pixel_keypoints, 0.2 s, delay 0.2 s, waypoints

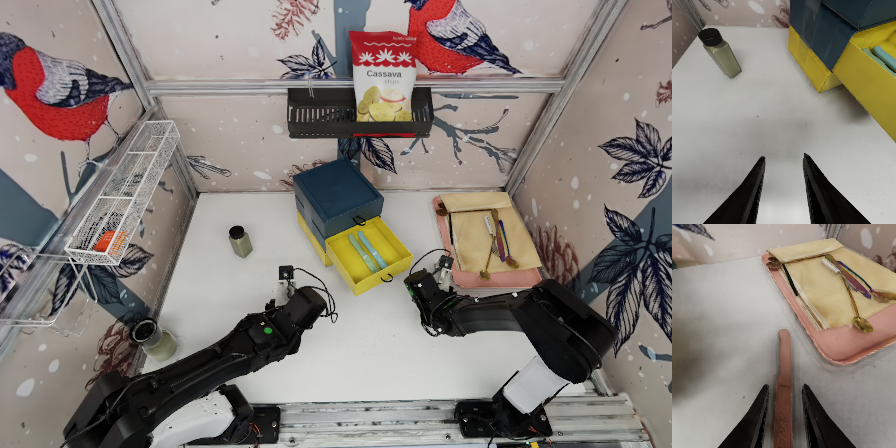R 282 173 949, 30 -22 93, 93 30 -23, 35. L -110 192 823, -7 -16 98, 100 -5 6, 37. Camera 883, 1 -64 -77

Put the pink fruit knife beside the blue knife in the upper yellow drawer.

R598618499589584500611596497 L452650500469615500443617499
